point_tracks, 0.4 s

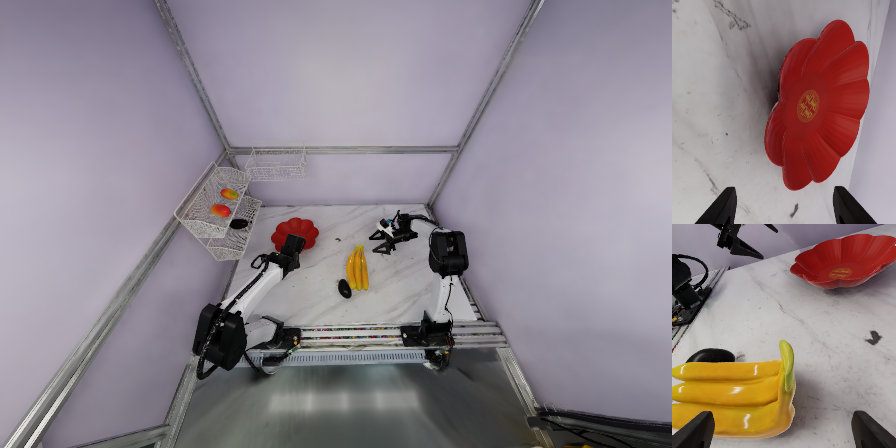R 178 94 890, -93 31 18, -3 -57 82, 83. L -203 135 852, -20 0 98, -9 -100 -1, 56. Camera 872, 0 -64 -77
0: (398.8, 236.4, 0.868)
1: (375.7, 251.4, 0.848)
2: (371.6, 237.0, 0.933)
10: (290.3, 258.5, 0.734)
11: (290.4, 245.5, 0.851)
12: (292.0, 262.2, 0.852)

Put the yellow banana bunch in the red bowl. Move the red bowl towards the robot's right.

0: (398.8, 236.4, 0.868)
1: (375.7, 251.4, 0.848)
2: (371.5, 237.0, 0.933)
10: (292.2, 261.4, 0.746)
11: (293.6, 247.9, 0.864)
12: (295.8, 264.3, 0.866)
